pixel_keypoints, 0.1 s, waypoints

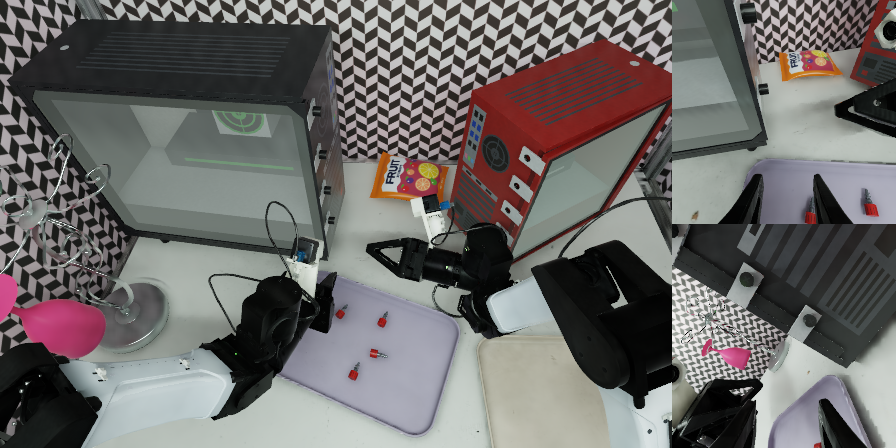R 69 45 733, -93 -22 29, 28 9 96, 44. L -25 86 705, 36 -45 81, 93 25 -28, 37. Camera 725, -8 -62 -78

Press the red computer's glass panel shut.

R631602461555569473562565467 L471675472519611477484595479
